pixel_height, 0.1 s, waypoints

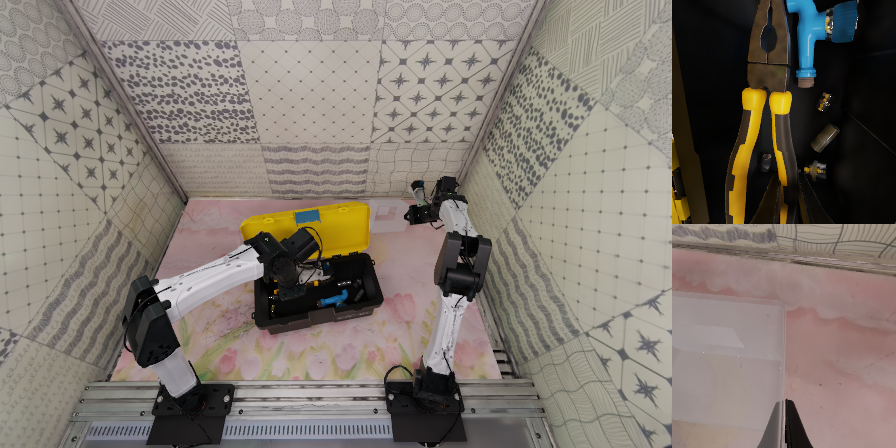R 263 780 676, -42 76 49, 90 27 35, 4. L -113 739 370, 10 98 17, 25 14 -96, 13. Camera 884, 0 77 63, 100 0 0

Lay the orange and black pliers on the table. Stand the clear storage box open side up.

R409211133506501497496 L298283171506499494487
